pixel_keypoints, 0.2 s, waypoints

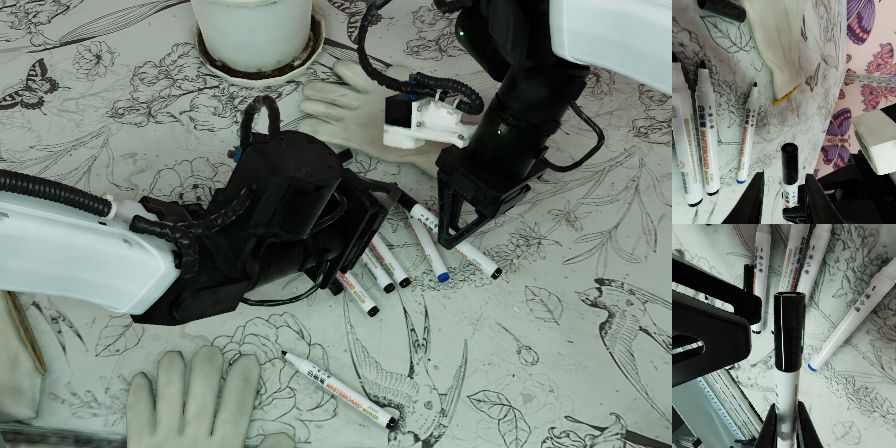R 110 8 715, -34 74 58, 60 -30 74, 12. L 42 -18 721, 63 -22 75, 39 -74 -55, 28. Camera 703, 0 -51 -86

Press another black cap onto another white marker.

R709358504650519517659506504 L433503489539459491510505492
